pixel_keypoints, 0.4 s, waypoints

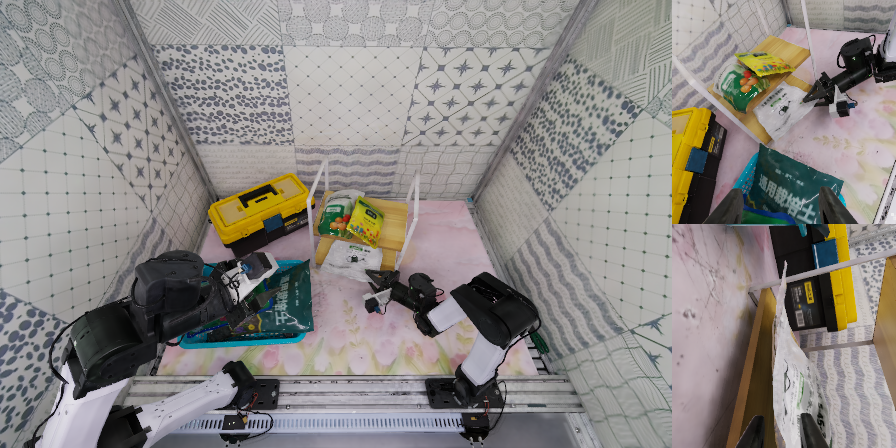R 110 169 889, -76 -35 55, 1 -85 -53, 21. L -130 106 522, 61 -16 78, 54 80 -25, 49. Camera 878, 2 -63 -77

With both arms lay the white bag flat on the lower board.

R566604500533588507534566493 L372619500442608499423558502
